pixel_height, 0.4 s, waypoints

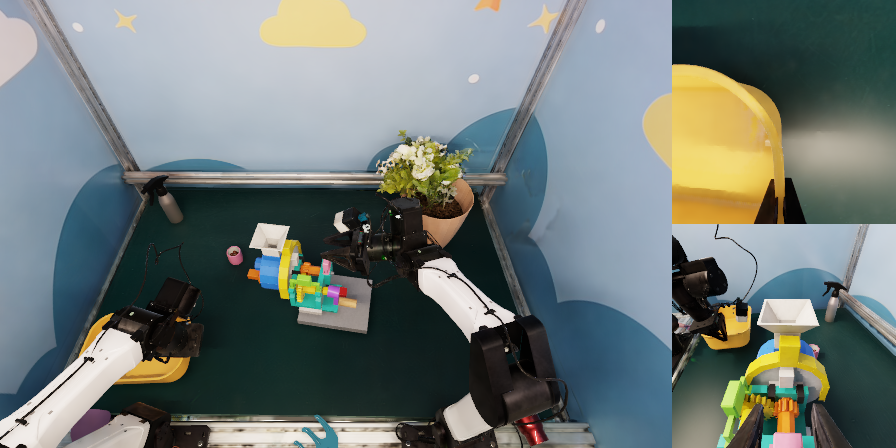R -13 642 455, -96 25 16, 16 -2 99, 37. L -342 815 309, -10 96 27, 99 10 2, 5. Camera 898, 0 77 63, 100 0 0

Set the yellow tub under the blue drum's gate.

R329248255500500500499 L191345082500517500495
